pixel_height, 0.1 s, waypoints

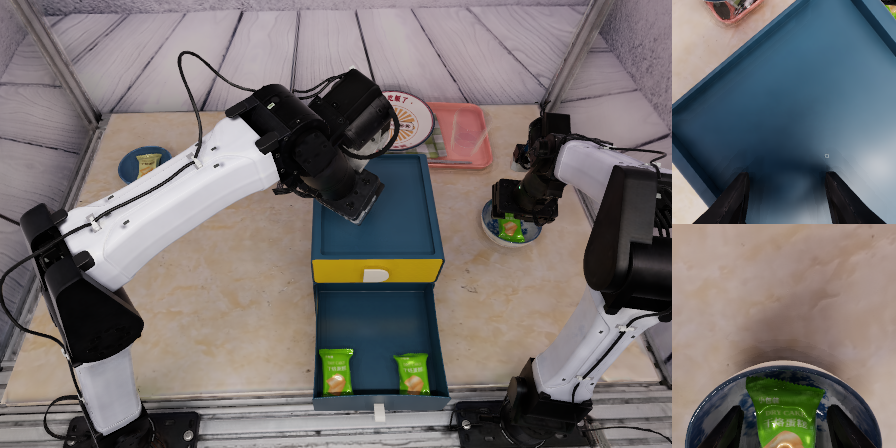R 350 696 506, 3 97 26, 99 0 -14, 57. L 22 512 404, 27 89 37, 80 1 -60, 53. Camera 747, 0 82 57, 100 0 0

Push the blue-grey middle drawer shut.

R516206081500500500501 L349203225496501502499
